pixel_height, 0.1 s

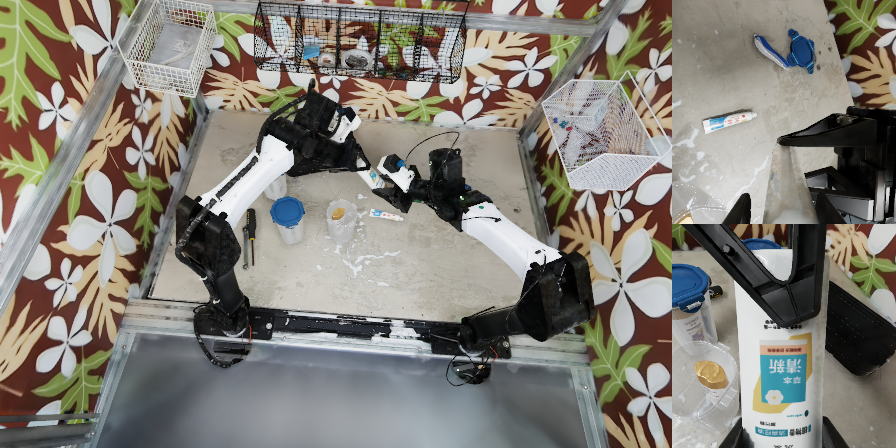R 122 735 500, -77 45 45, 44 -14 89, 41. L 71 682 519, 74 66 14, 65 -64 -41, 36. Camera 944, 1 88 47, 100 -2 0

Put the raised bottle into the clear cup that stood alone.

R380185208500500499496 L361166268503499500491
